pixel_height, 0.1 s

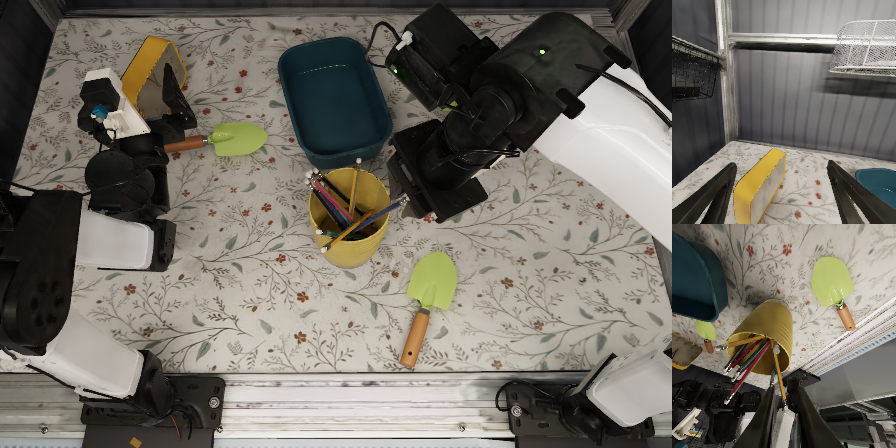R 79 499 225, -29 96 -2, 47 13 -87, 24. L -286 524 426, -17 -18 97, 99 -8 15, 93. Camera 726, -1 93 37, 100 1 0

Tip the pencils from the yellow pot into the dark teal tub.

R395211226490503502500
